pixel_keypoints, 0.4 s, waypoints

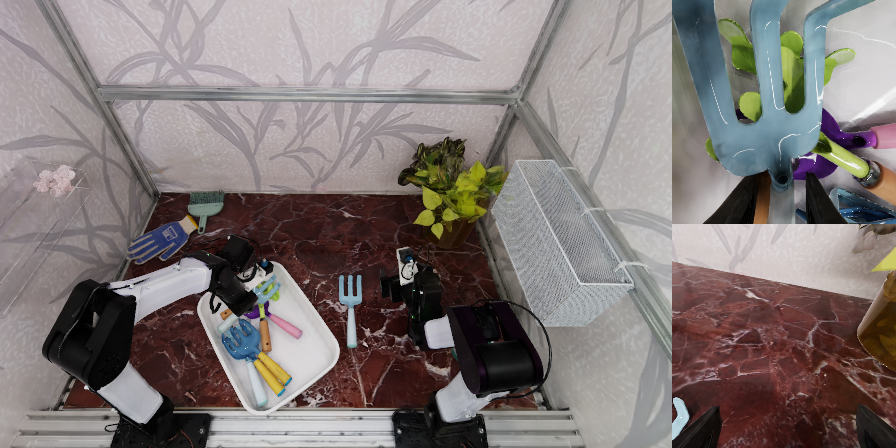R 176 125 945, -16 -48 86, 97 -22 6, 94. L -242 214 915, 9 51 86, 72 56 -41, 35. Camera 884, 1 -64 -77

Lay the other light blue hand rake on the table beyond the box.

R579610500 L395598504418633501403610504
